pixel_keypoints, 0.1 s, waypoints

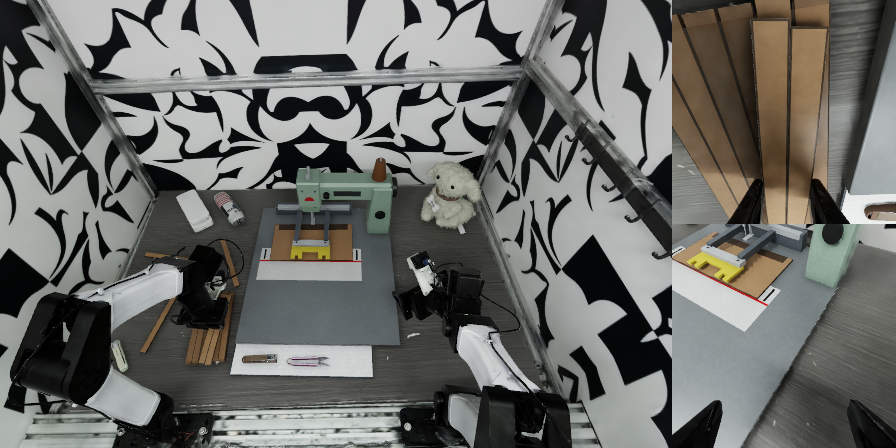R 189 158 865, -40 -16 90, 87 -39 31, 89. L -312 259 879, 3 66 75, 100 4 -7, 31. Camera 875, -2 -64 -77

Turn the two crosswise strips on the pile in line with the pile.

R607620500556609498592578502 L370614494394643503377645498
